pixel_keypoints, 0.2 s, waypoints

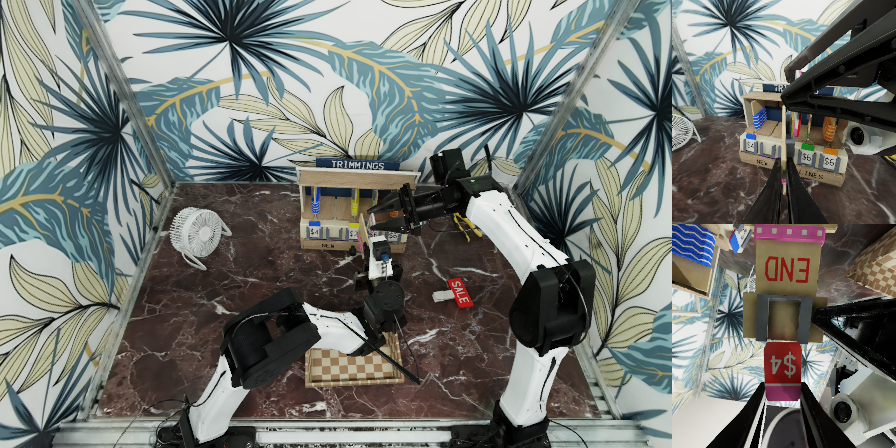R 83 -11 789, -96 23 16, 16 92 -35, 31. L 72 53 839, -20 -77 60, 98 -15 13, 4. Camera 879, 2 -62 -78

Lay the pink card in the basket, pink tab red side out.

R593472496535479490540505495 L546604501535535501528536502
